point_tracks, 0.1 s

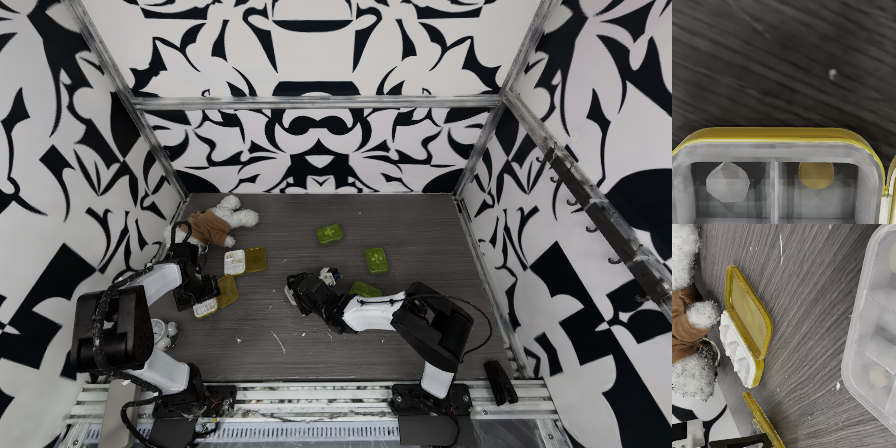R -126 186 875, -58 -14 80, 33 86 39, 52. L -419 237 925, -9 51 86, 89 -34 29, 74. Camera 893, 0 -62 -78
0: (314.8, 299.7, 0.779)
1: (289.3, 276.4, 0.861)
2: (298.4, 295.0, 0.889)
10: (190.9, 286.5, 0.822)
11: (218.7, 292.6, 0.939)
12: (188.3, 305.0, 0.911)

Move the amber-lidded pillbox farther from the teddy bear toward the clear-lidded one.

0: (314.9, 299.8, 0.779)
1: (289.2, 276.3, 0.861)
2: (298.4, 295.1, 0.889)
10: (190.2, 285.7, 0.817)
11: (217.6, 292.3, 0.933)
12: (188.3, 304.2, 0.907)
